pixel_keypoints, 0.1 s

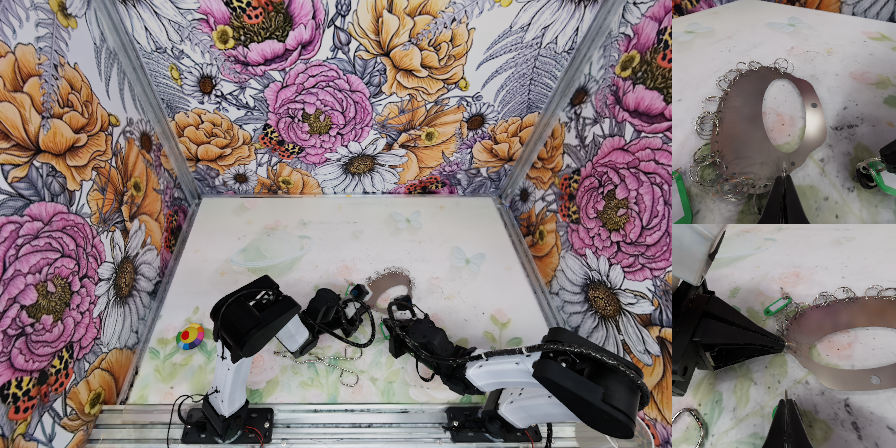R 137 264 876, -50 -21 84, 85 -27 45, 1. L 83 239 928, 79 -8 61, 51 65 -57, 2. Camera 886, 0 -65 -76

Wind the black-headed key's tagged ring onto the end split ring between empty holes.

R584683500550650502554647498 L496642500530629503528623498
